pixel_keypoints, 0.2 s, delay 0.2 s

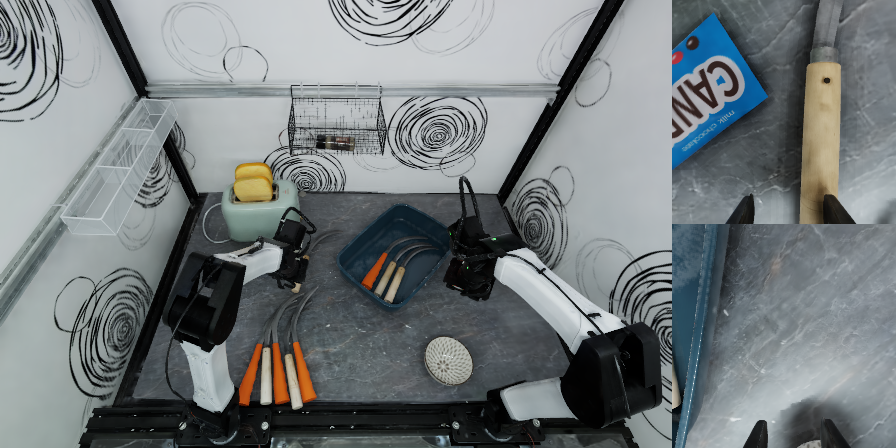R 316 161 821, 12 44 89, 87 38 -30, 31. L -129 147 971, 2 32 95, 98 18 -8, 38. Camera 872, 1 -65 -76

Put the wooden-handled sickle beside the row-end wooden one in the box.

R636573500613587501635603499 L454565526472577523452570527
